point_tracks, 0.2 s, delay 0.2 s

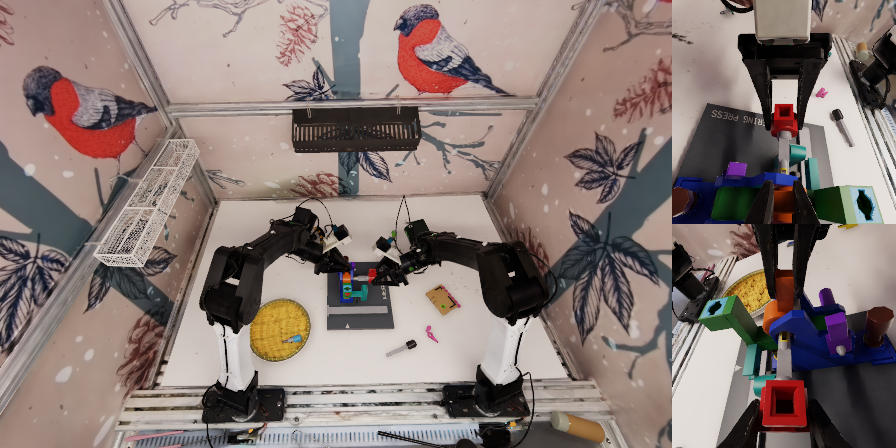R 117 164 883, -86 44 24, -1 -49 87, 30. L 30 128 861, 87 42 26, 1 51 -86, 14. Camera 883, -1 -64 -77
0: (411.3, 261.7, 0.854)
1: (375.7, 283.5, 0.861)
2: (373.7, 272.7, 0.904)
10: (310.1, 250.8, 0.830)
11: (346.5, 270.8, 0.847)
12: (345.9, 263.5, 0.876)

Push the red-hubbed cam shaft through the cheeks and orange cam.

0: (406.2, 262.1, 0.855)
1: (370.7, 283.5, 0.863)
2: (368.9, 273.7, 0.902)
10: (310.1, 250.8, 0.830)
11: (346.4, 270.4, 0.848)
12: (346.0, 263.9, 0.874)
